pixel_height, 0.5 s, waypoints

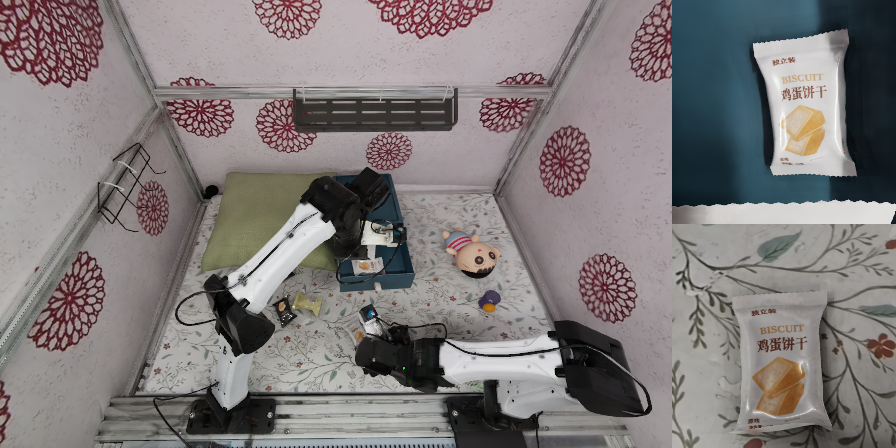R 84 804 278, -29 77 57, 88 -1 47, 65. L 43 605 432, 19 94 30, -5 31 -95, 40. Camera 885, 0 77 64, 100 1 0

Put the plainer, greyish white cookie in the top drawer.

R371342082500500500501 L363237273506490492498
